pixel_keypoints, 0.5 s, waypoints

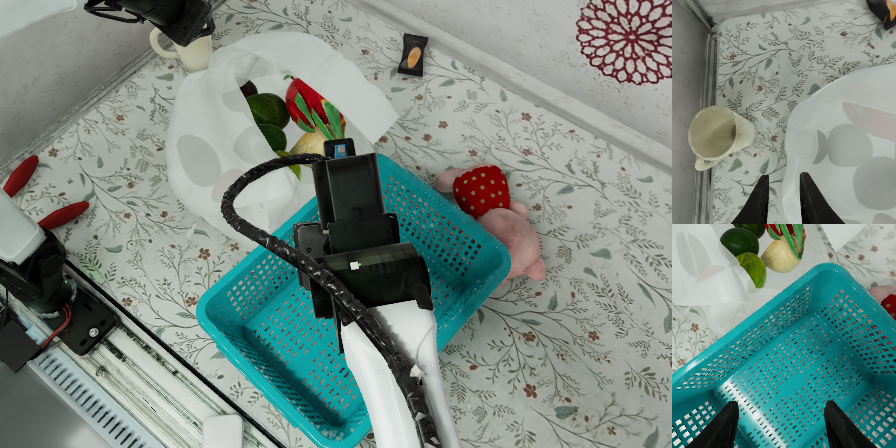R 8 22 674, -8 -10 99, 99 -11 7, 62. L -200 -298 860, 29 -5 95, 75 63 -20, 24. Camera 795, 0 -48 -88

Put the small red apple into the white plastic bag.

done
